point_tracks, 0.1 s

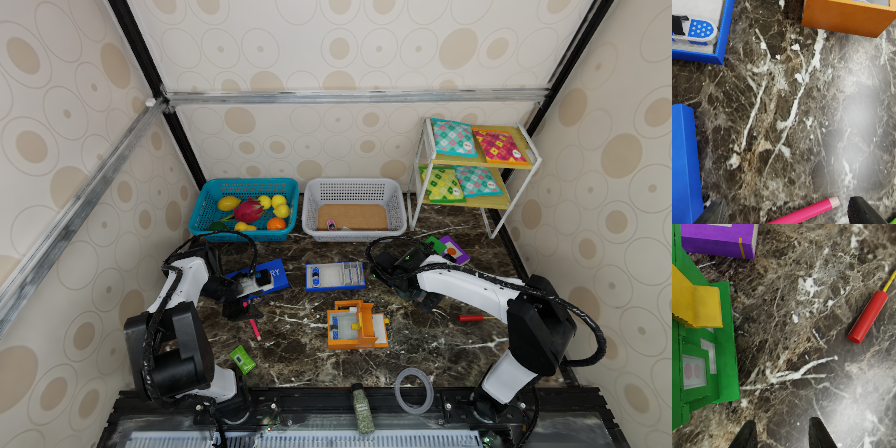R 258 191 828, 52 26 82, 59 58 -56, 31. L -211 216 811, 59 47 66, 18 72 -67, 65. Camera 875, 0 -64 -77
0: (416.3, 289.0, 0.730)
1: (422.2, 286.4, 0.842)
2: (436.2, 299.3, 0.814)
10: (221.3, 289.5, 0.731)
11: (258.6, 318.3, 0.782)
12: (258.3, 290.1, 0.839)

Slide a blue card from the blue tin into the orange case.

0: (405.9, 286.7, 0.735)
1: (408.5, 285.1, 0.851)
2: (423.5, 295.5, 0.826)
10: (220.1, 285.8, 0.723)
11: (260.0, 312.9, 0.775)
12: (259.2, 283.8, 0.830)
